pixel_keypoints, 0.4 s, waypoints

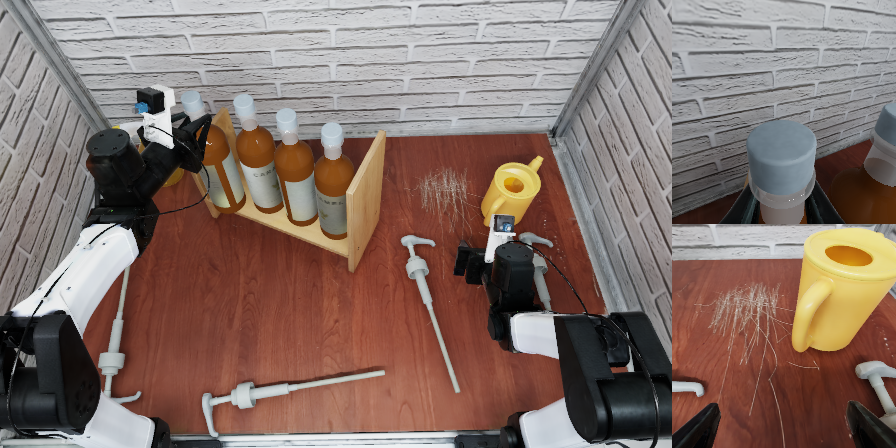R 310 47 917, 9 -50 86, 100 4 -8, 89. L -244 -185 782, 41 -75 51, 91 33 -25, 29. Camera 892, -3 -52 -86

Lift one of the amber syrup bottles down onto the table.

R662588496628533495669535497 L288451409342367400332361390
